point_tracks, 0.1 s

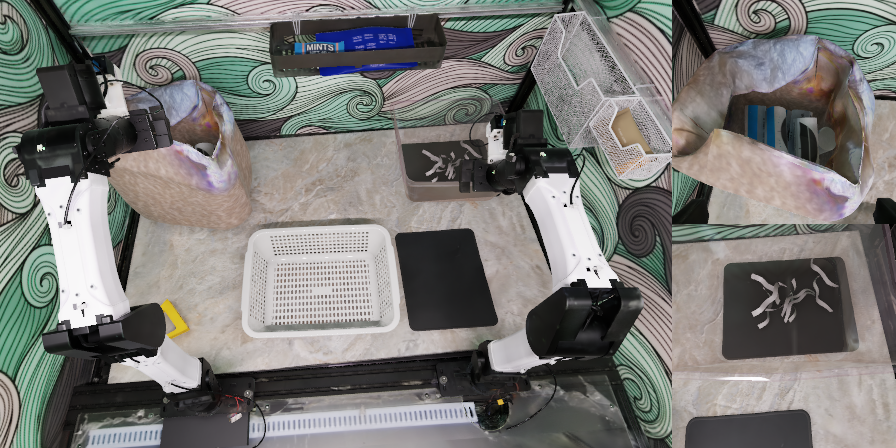R 327 -100 832, 2 -4 100, 100 0 -2, 92. L -361 -177 687, -12 -35 93, 98 -17 7, 92. Camera 919, -2 -49 -87
0: (507.2, 173.5, 0.712)
1: (458.0, 178.9, 0.833)
2: (509.0, 178.6, 0.831)
10: (110.1, 136.5, 0.576)
11: (169.8, 123.0, 0.691)
12: (107.3, 132.1, 0.683)

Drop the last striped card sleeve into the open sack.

done
